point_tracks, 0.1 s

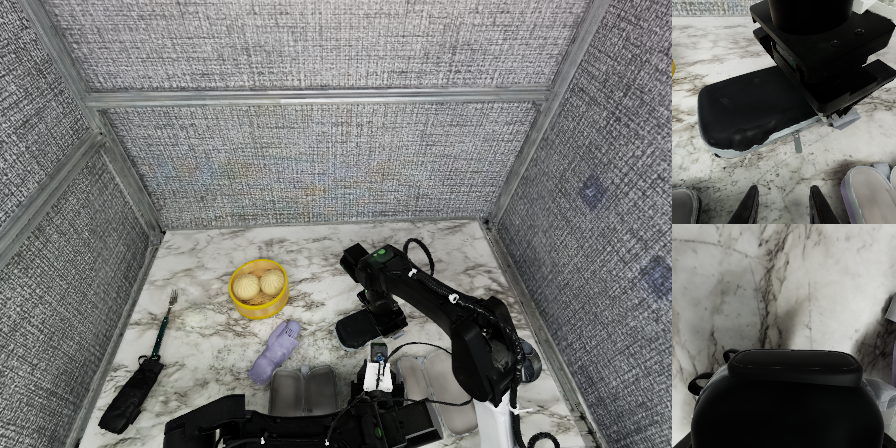R 117 240 849, 16 64 75, 45 63 -63, 83. L 82 308 733, 3 -34 94, 100 1 -3, 31. Camera 864, 1 -69 -72
0: (379.5, 296.5, 0.759)
1: (372.1, 303.5, 0.881)
2: (393.9, 336.5, 0.816)
10: (378.7, 413.5, 0.620)
11: (385.4, 365.9, 0.732)
12: (362.1, 365.5, 0.733)

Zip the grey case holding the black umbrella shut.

0: (380.4, 294.5, 0.748)
1: (378.6, 307.1, 0.858)
2: (390.2, 328.0, 0.819)
10: (381.1, 408.3, 0.630)
11: (386.3, 362.0, 0.743)
12: (363.6, 361.4, 0.743)
